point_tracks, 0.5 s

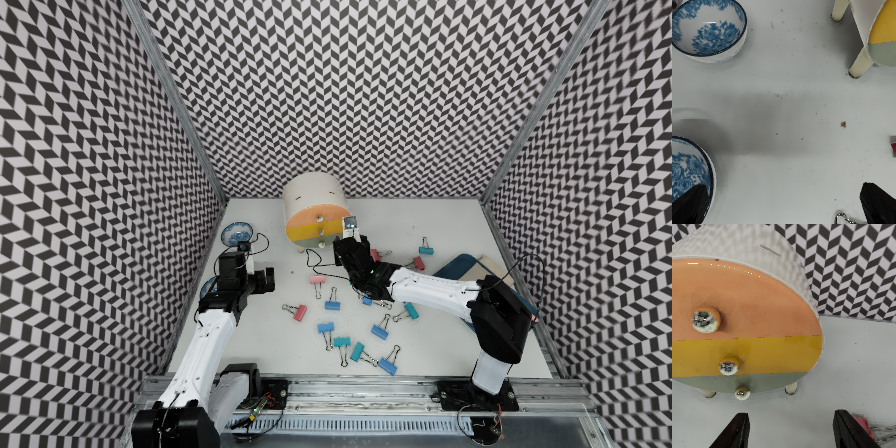R 33 43 835, -16 -49 86, 98 -15 10, 53. L -248 154 826, -4 -8 100, 100 -5 3, 93. Camera 880, -1 -63 -78
0: (355.1, 261.7, 0.732)
1: (335.0, 239.9, 0.832)
2: (358.2, 236.3, 0.839)
10: (242.2, 287.1, 0.706)
11: (273.0, 273.7, 0.827)
12: (235.5, 275.8, 0.824)

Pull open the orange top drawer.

0: (333.7, 258.2, 0.727)
1: (316.7, 238.8, 0.830)
2: (338.3, 235.1, 0.837)
10: (240.7, 285.1, 0.699)
11: (272.4, 271.0, 0.819)
12: (234.6, 272.9, 0.817)
